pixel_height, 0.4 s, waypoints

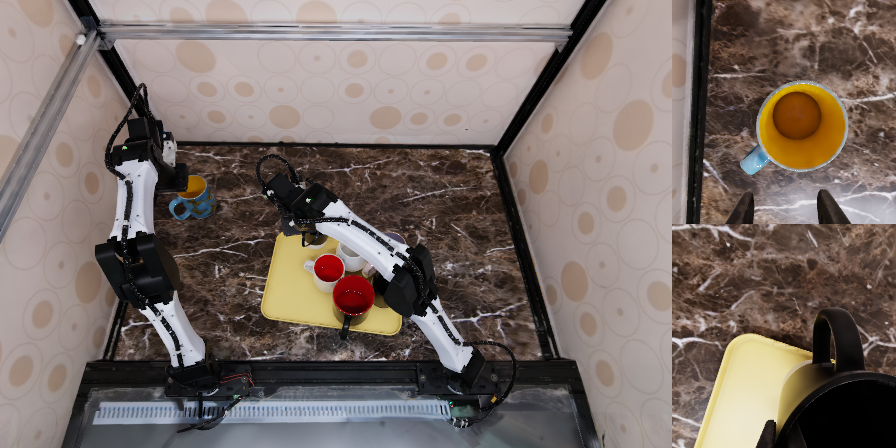R -71 845 472, -10 91 40, 98 2 20, 7. L -402 814 563, -6 93 37, 100 3 9, 37. Camera 997, 2 87 48, 100 -2 0

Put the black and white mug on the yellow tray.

R299226139503505494493 L170179175504511501501
